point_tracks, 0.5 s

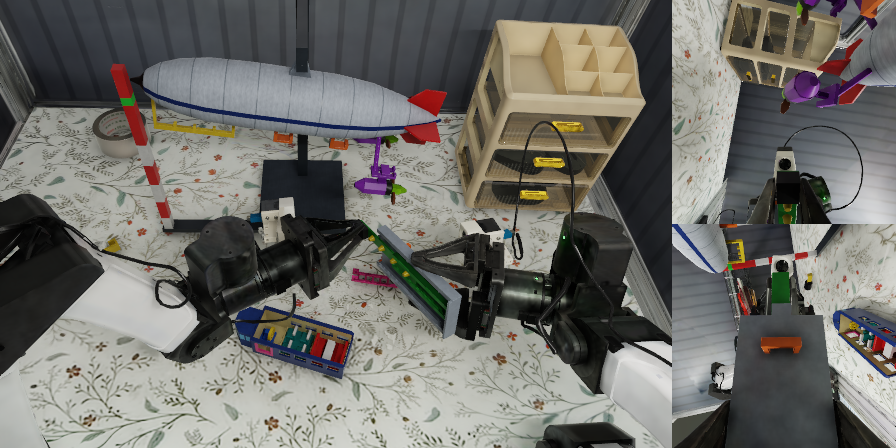R 101 68 605, -97 -12 21, 5 75 66, 66. L 24 12 672, 85 -38 36, -5 -74 -67, 15. Camera 696, 5 -63 -78
0: (526.3, 296.0, 0.579)
1: (423.3, 255.0, 0.576)
2: (418.8, 303.7, 0.633)
10: (272.8, 269.8, 0.628)
11: (353.7, 222.8, 0.660)
12: (354.2, 242.2, 0.684)

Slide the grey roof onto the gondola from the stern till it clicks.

0: (526.3, 295.9, 0.579)
1: (423.0, 258.3, 0.580)
2: (419.1, 300.6, 0.629)
10: (284.5, 285.5, 0.607)
11: (367.0, 240.4, 0.645)
12: (366.9, 251.5, 0.659)
